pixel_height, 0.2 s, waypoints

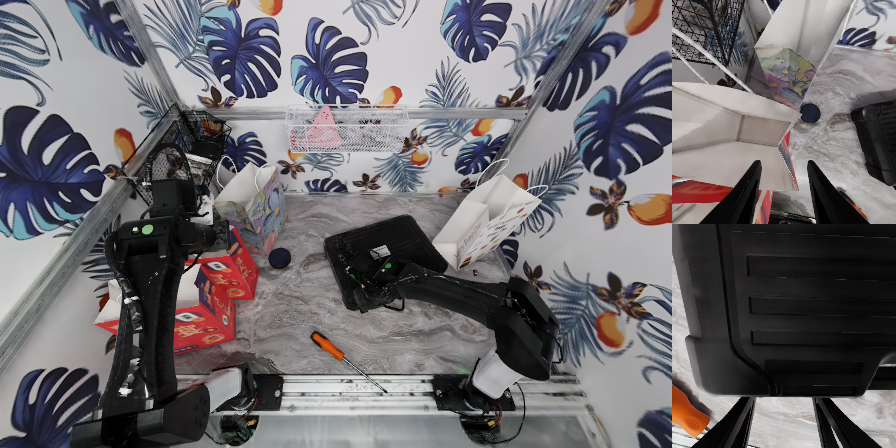R 101 735 286, -7 98 17, 93 0 36, 55. L -295 493 352, -10 82 57, 99 1 17, 49. Camera 798, 0 78 63, 100 0 0

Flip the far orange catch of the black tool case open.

R371302058499501499501 L218238306500500500501
